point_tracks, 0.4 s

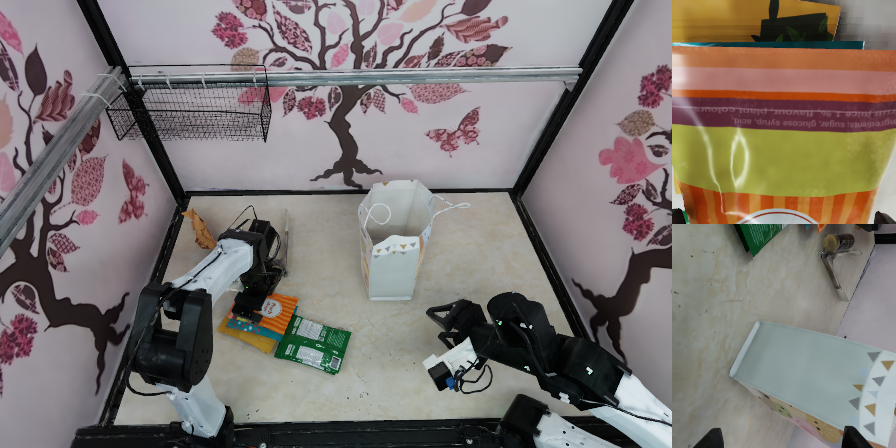R 202 197 699, -56 -2 83, -44 -84 -32, 61. L -182 199 888, 0 65 76, 29 -72 63, 93. Camera 884, 0 -64 -76
0: (496.5, 343.2, 0.599)
1: (446.6, 340.0, 0.712)
2: (432.1, 309.0, 0.686)
10: (254.1, 278.2, 0.797)
11: (271.7, 285.4, 0.923)
12: (252.6, 324.8, 0.853)

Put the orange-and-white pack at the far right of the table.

0: (496.5, 343.2, 0.599)
1: (446.6, 340.1, 0.712)
2: (432.0, 308.7, 0.686)
10: (255.1, 281.4, 0.809)
11: (272.8, 287.7, 0.936)
12: (253.7, 327.1, 0.865)
